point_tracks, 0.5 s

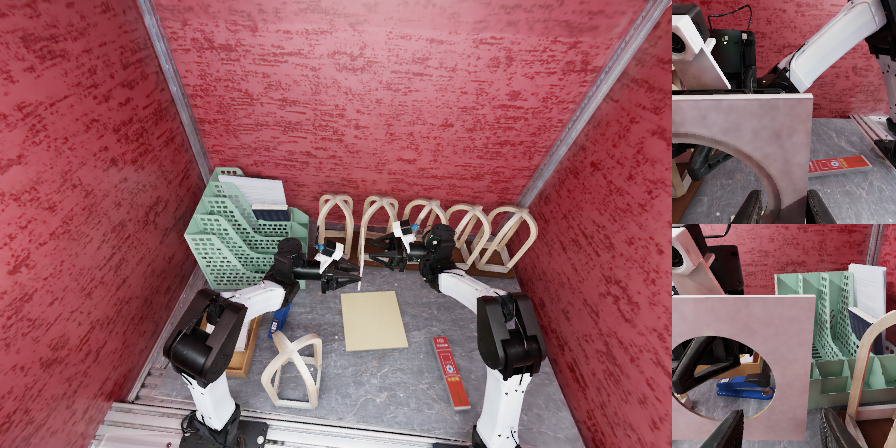R 109 74 810, -100 -7 3, 7 -70 71, 44. L 54 132 745, 100 7 -4, -8 71 -70, 25. Camera 872, 3 -69 -72
0: (415.5, 252.7, 0.806)
1: (374.0, 258.3, 0.787)
2: (373.5, 241.4, 0.833)
10: (311.4, 270.0, 0.750)
11: (356.0, 280.7, 0.729)
12: (356.5, 266.6, 0.761)

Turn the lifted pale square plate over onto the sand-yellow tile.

0: (407.8, 249.8, 0.807)
1: (365.9, 254.4, 0.790)
2: (366.3, 238.1, 0.835)
10: (311.5, 269.7, 0.750)
11: (356.3, 276.3, 0.738)
12: (356.5, 270.1, 0.752)
